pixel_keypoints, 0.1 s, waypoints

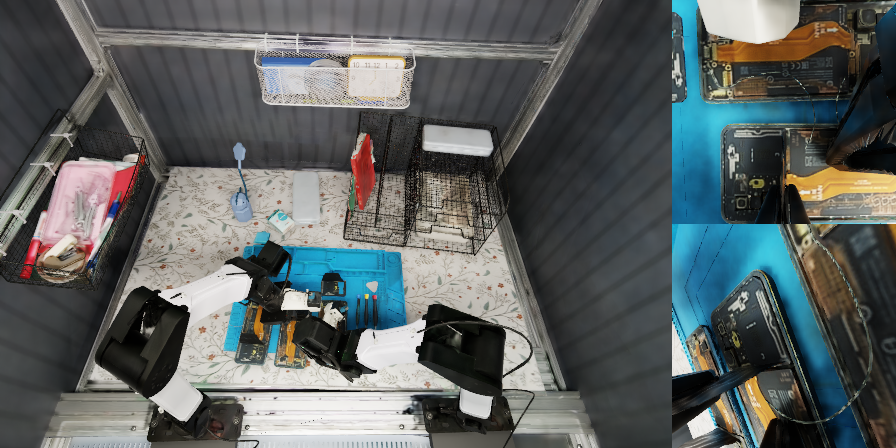R -89 285 905, -53 6 85, 62 71 34, 0. L -111 233 910, 39 56 73, -8 81 -58, 1. Camera 932, 3 -57 -82

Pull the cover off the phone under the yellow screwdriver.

R494688513470672516476679514 L432603489457635492458627487
